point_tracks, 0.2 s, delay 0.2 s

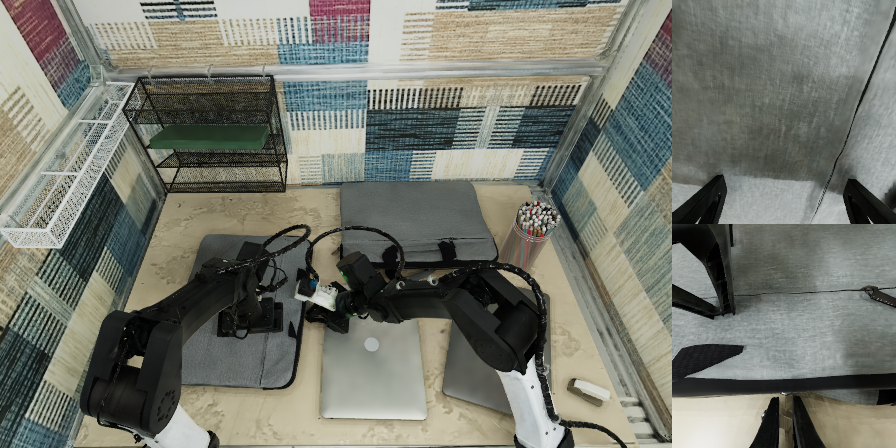R -57 211 935, -78 34 53, 11 -75 65, 10. L -177 233 894, 2 59 81, 100 -8 3, 87. Camera 876, -3 -64 -77
0: (353.0, 303.0, 0.871)
1: (310.5, 321.5, 0.925)
2: (312.4, 309.8, 0.944)
10: (244.7, 306.5, 0.797)
11: (279.9, 327.6, 0.896)
12: (231.2, 331.7, 0.892)

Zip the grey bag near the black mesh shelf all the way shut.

0: (354.1, 326.0, 0.838)
1: (309.8, 338.7, 0.897)
2: (311.5, 330.4, 0.910)
10: (246.3, 307.5, 0.804)
11: (281.5, 328.1, 0.903)
12: (233.0, 331.7, 0.901)
